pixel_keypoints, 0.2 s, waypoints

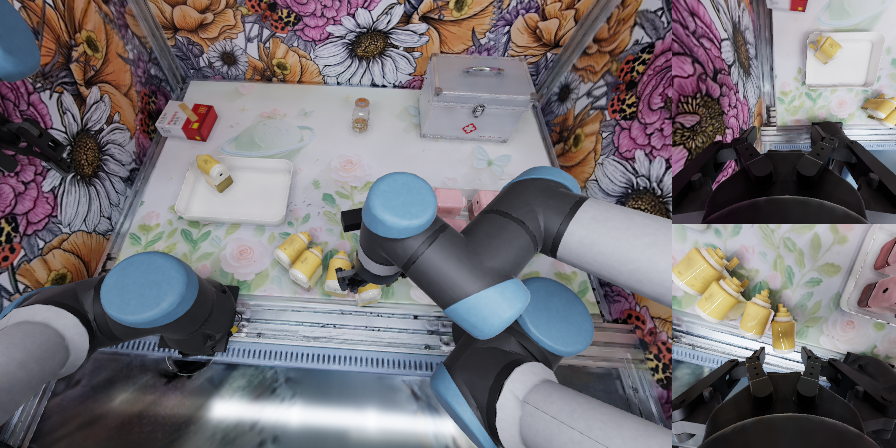R 67 112 589, -1 47 88, 98 -18 11, 56. L -476 -89 497, -1 47 88, 100 6 -3, 85. Camera 689, 0 -47 -88

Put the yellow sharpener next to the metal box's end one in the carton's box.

R543554500515596500555582501 L134327500237420500172414500
